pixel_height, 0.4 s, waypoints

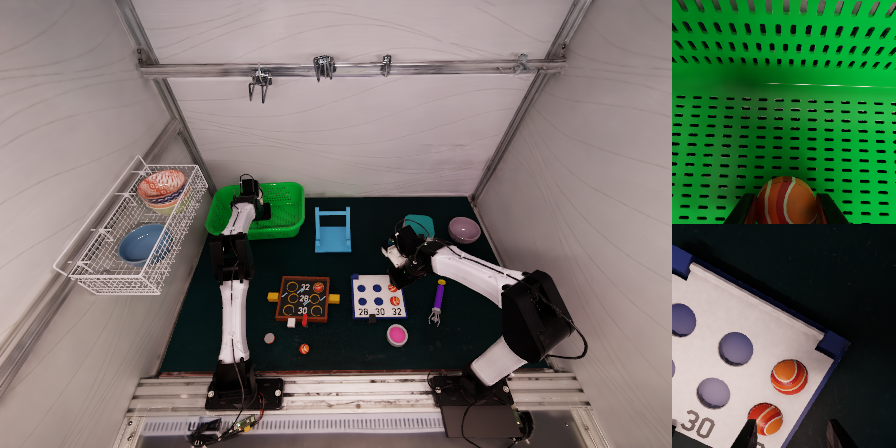R 194 784 432, -13 96 24, 87 0 49, 41. L -319 843 772, -7 82 57, 99 0 11, 33. Camera 874, -1 76 65, 100 1 0

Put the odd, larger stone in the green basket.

R398279090499501500500 L262214033501501500496
